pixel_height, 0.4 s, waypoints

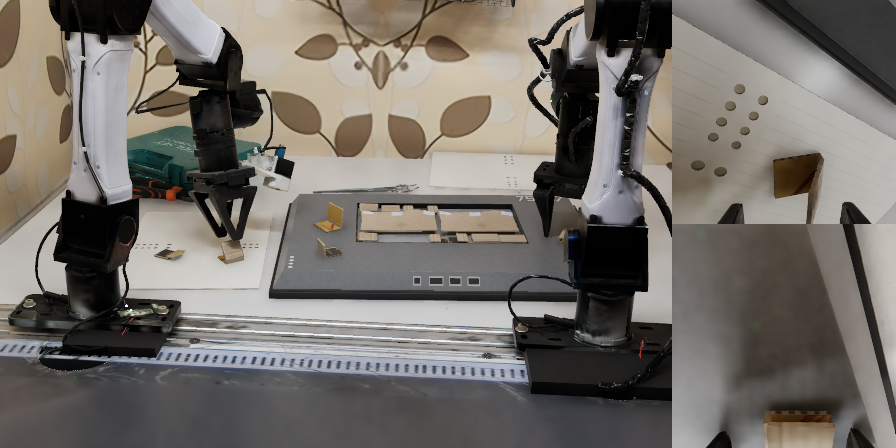R 329 486 1209, -1 100 0, 92 1 -40, 52. L -156 490 1227, 12 97 -20, 53 -24 -81, 46. Camera 534, 0 37 93, 100 0 0

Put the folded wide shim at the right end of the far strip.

R569233045499500499501 L231247021488503490499
